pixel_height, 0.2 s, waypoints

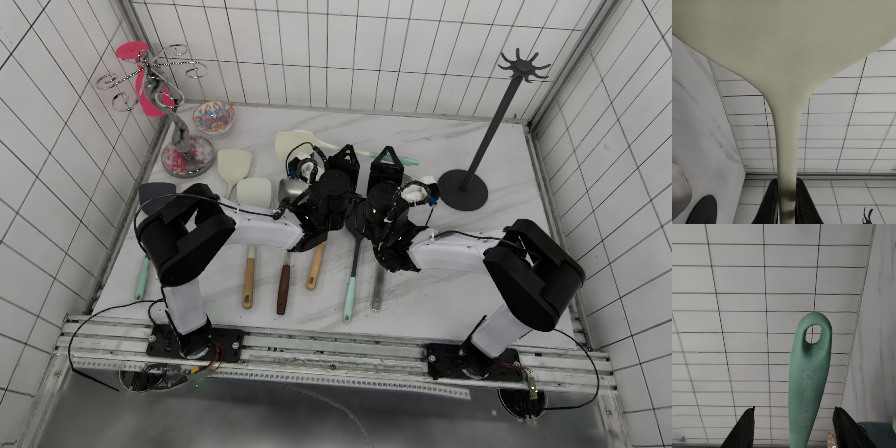R 128 644 550, 16 1 99, 1 100 -1, 49. L 45 647 575, 21 3 98, 3 -100 2, 10. Camera 867, 2 86 51, 100 -3 0

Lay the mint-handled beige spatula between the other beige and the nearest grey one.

R390168225500500500505 L348150225501501498490
